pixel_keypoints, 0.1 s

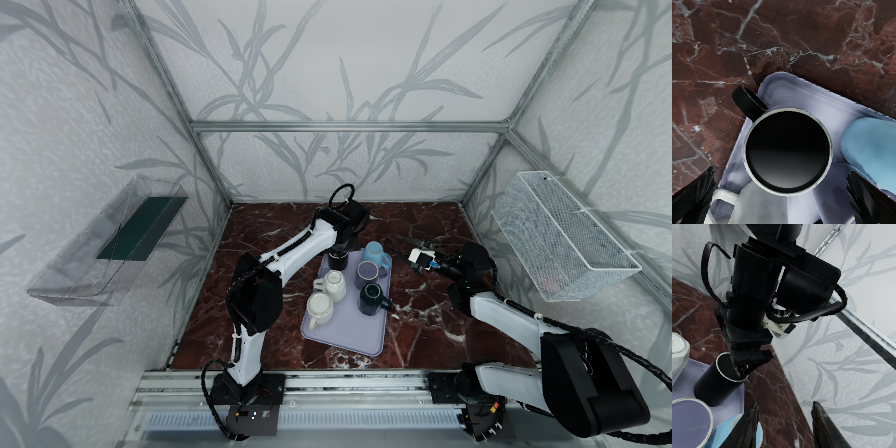R 183 61 664, -87 -40 31, 38 -92 -11, 37. L 3 81 794, -4 29 96, 99 -14 8, 94. Camera 799, 0 -64 -77

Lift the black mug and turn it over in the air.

R601551486556541473561518468 L506523500518536500486542493
